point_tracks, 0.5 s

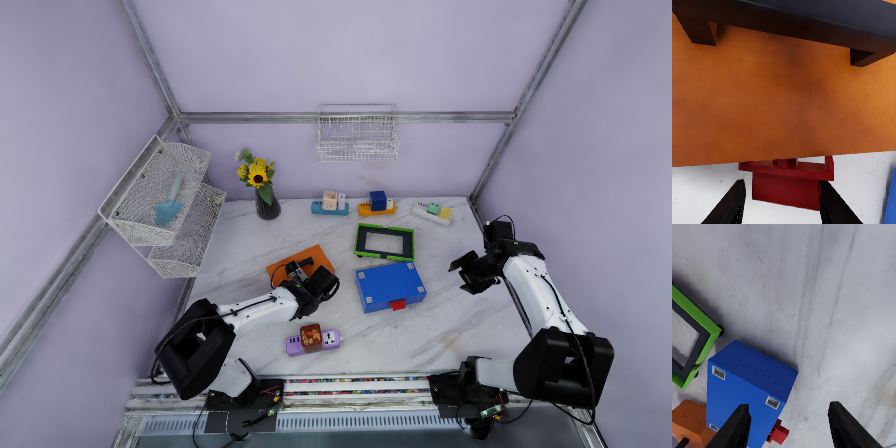R 366 160 822, -18 38 91, 49 83 -25, 55. L -78 219 879, -3 11 99, 84 -54 9, 49. Camera 874, 0 -64 -77
0: (485.2, 267.9, 0.713)
1: (450.7, 266.6, 0.831)
2: (465.8, 288.6, 0.812)
10: (309.4, 298.2, 0.760)
11: (320.8, 286.4, 0.882)
12: (302.8, 298.4, 0.876)

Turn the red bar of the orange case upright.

0: (485.2, 267.9, 0.713)
1: (450.6, 266.4, 0.831)
2: (466.0, 288.8, 0.812)
10: (315.0, 294.7, 0.763)
11: (321.2, 287.0, 0.887)
12: (302.5, 297.6, 0.872)
